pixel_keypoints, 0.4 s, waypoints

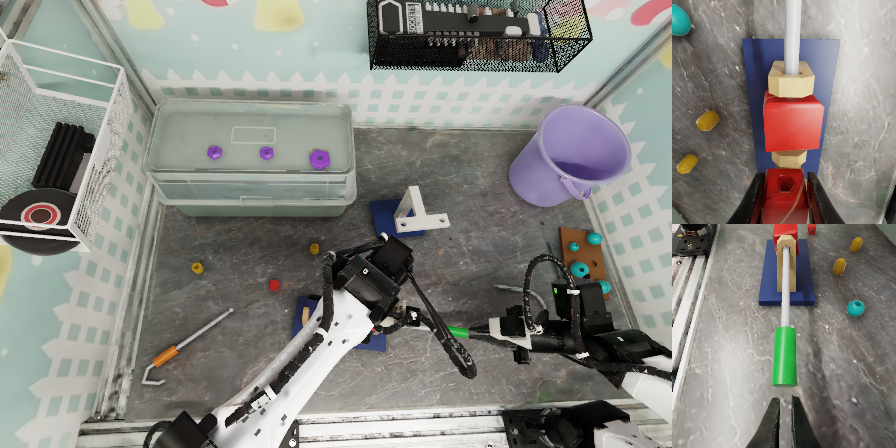R 281 220 659, -85 13 51, 10 -91 41, 7. L 23 174 626, -5 38 92, -10 92 -38, 26. Camera 750, 7 -40 -91

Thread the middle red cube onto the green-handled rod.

R710667500640672502639656498 L516626536510648537511632521
